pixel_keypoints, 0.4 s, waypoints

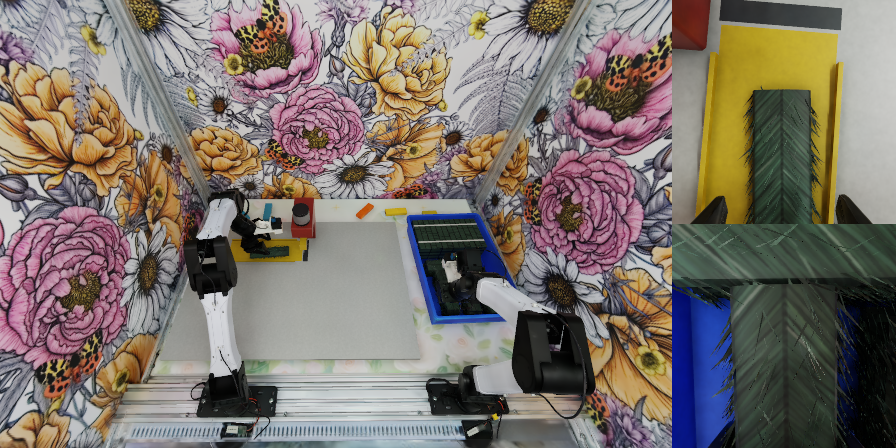R 360 226 925, -1 32 95, 100 -3 3, 50. L -245 75 1003, 46 56 69, 8 75 -66, 62. Camera 885, 0 -65 -76

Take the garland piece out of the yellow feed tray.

R635578420604590428629586431 L408504500430544503432520497
